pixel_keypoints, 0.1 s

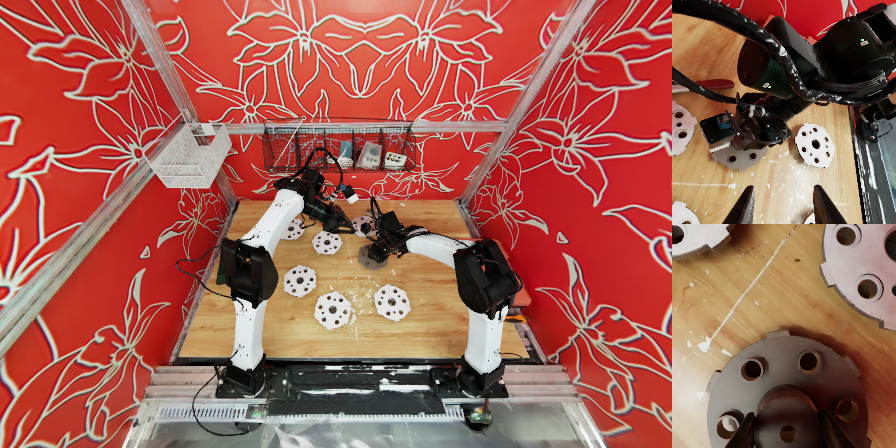R 151 115 880, -29 33 90, 71 -55 44, 42. L 45 11 714, 83 43 36, 15 45 -88, 36. Camera 791, -1 -64 -76

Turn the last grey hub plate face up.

R556540447537542472540537448 L482480500516512494512498506
